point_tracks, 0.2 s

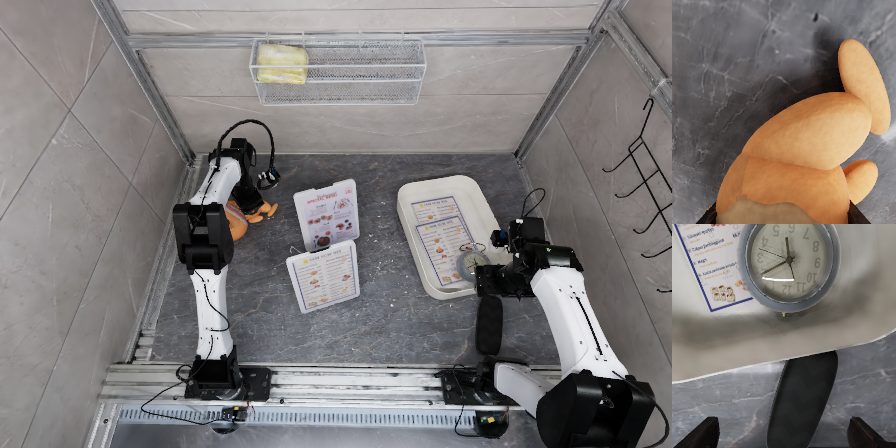R 376 151 833, 3 36 93, 100 1 -4, 75. L -272 -61 1073, -9 40 91, 60 75 -28, 61. Camera 932, -2 -52 -85
0: (515.8, 276.2, 0.721)
1: (473.2, 286.7, 0.835)
2: (513.5, 287.3, 0.831)
10: (241.5, 184.7, 0.964)
11: (254.8, 214.2, 1.062)
12: (240.9, 194.8, 1.084)

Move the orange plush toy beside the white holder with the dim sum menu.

0: (519.0, 300.8, 0.711)
1: (476.6, 305.7, 0.828)
2: (517.9, 311.8, 0.817)
10: (240.9, 185.5, 0.964)
11: (250.6, 210.8, 1.067)
12: (243.8, 201.0, 1.079)
